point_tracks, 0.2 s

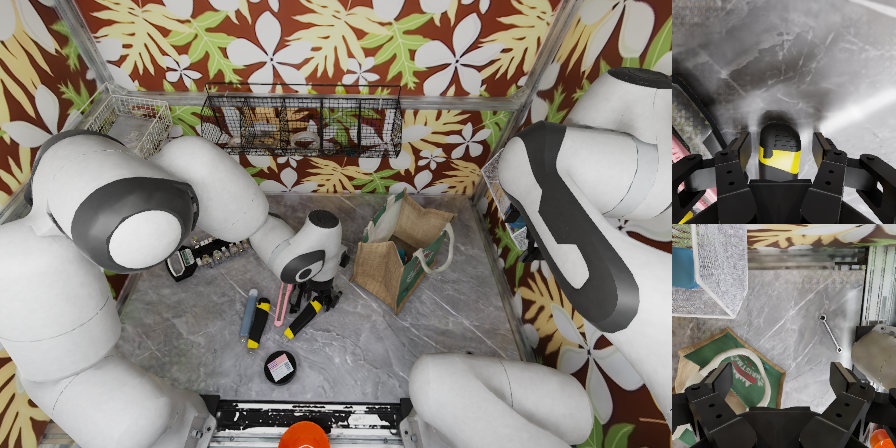R 353 29 633, 1 60 80, -1 80 -60, 85. L -53 223 936, -8 72 69, 85 41 -33, 54. Camera 887, 1 -63 -77
0: (548.9, 197.8, 0.537)
1: (509.0, 217.5, 0.664)
2: (526.3, 262.2, 0.601)
10: (319.5, 276.2, 0.853)
11: (328.4, 307.9, 0.924)
12: (307.0, 295.4, 0.948)

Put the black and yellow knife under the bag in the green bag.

0: (548.9, 197.8, 0.537)
1: (509.0, 217.4, 0.664)
2: (526.3, 262.2, 0.601)
10: (319.2, 276.0, 0.853)
11: (322.2, 304.4, 0.930)
12: (312.4, 298.5, 0.941)
